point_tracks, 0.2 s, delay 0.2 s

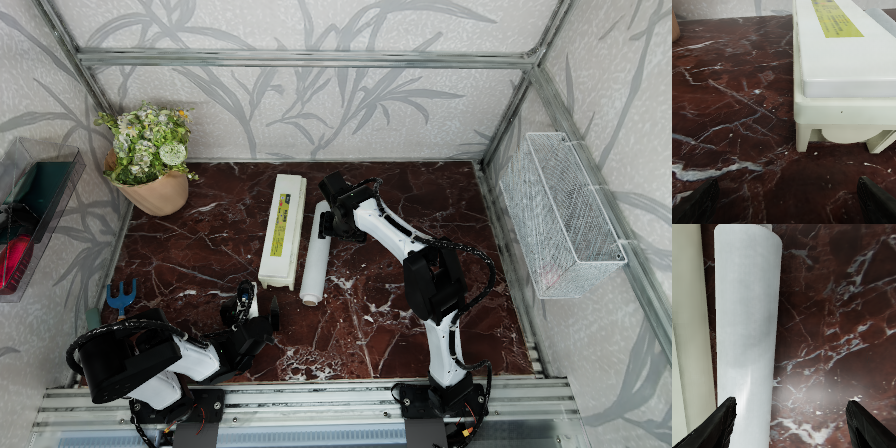R 10 29 1050, -12 29 95, 99 13 9, 78. L -209 197 998, 1 -54 84, 100 5 2, 95. Camera 991, 3 -54 -84
0: (346.3, 221.5, 0.936)
1: (321.9, 232.4, 1.046)
2: (357.5, 236.9, 1.054)
10: (245.8, 336.7, 0.897)
11: (277.5, 301.3, 0.999)
12: (232.9, 299.4, 0.997)

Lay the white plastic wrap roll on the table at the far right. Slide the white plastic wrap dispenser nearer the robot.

0: (336.3, 219.0, 0.941)
1: (312.2, 237.2, 1.042)
2: (347.6, 243.2, 1.049)
10: (258.9, 335.4, 0.903)
11: (289.6, 297.9, 0.999)
12: (245.2, 296.4, 0.999)
